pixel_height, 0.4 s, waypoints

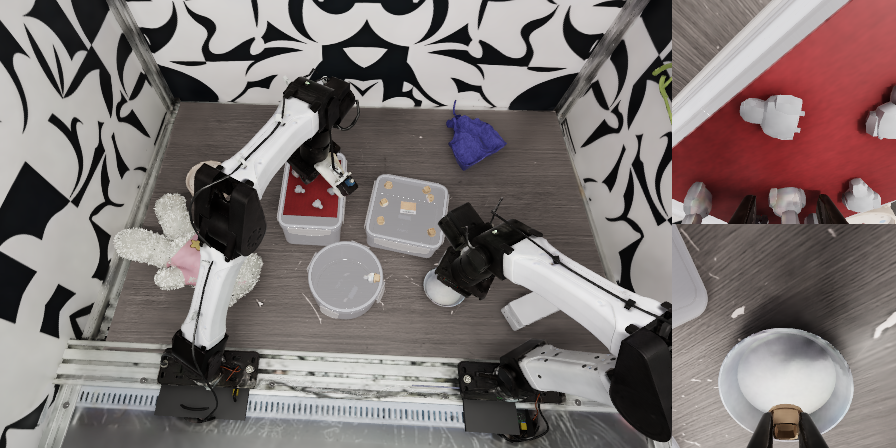R 237 781 276, -5 99 10, 85 9 -53, 13. L -64 715 512, -12 99 9, -68 -2 -73, 35. Camera 843, -1 88 47, 100 1 0

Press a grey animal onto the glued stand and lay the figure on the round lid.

R445285030490502495487 L312175126499500500501
